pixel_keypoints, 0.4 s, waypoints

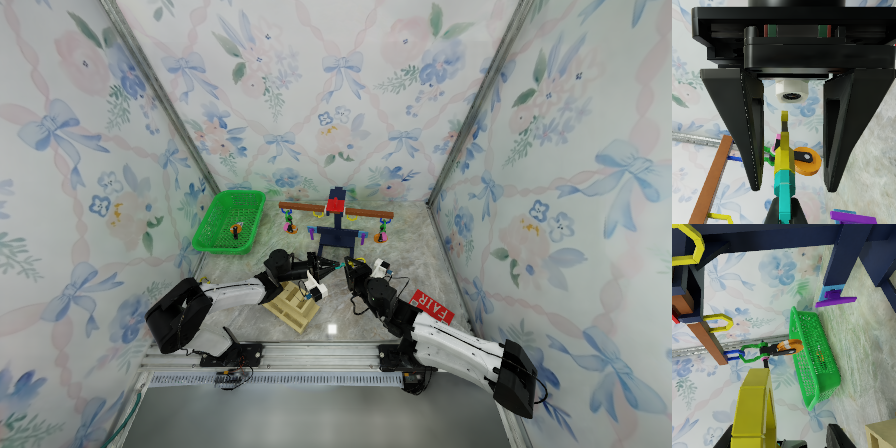R 40 136 742, -49 -56 67, 2 76 65, 45. L -1 138 734, 99 -13 9, 4 76 65, 4. Camera 898, 0 -63 -78

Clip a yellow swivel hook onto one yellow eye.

R532601497512549495512570504 L464569508500563505499558519
